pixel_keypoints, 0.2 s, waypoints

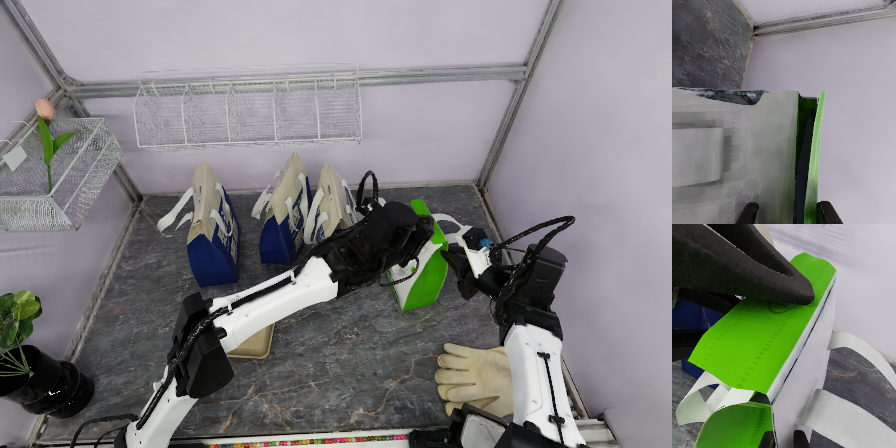R 234 61 722, -55 -43 72, 78 -58 25, 8. L 184 6 719, 65 -30 70, 33 -71 -62, 31. Camera 824, -2 -64 -77

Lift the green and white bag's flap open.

R663590503611546506618537503 L562534483600489480590511476
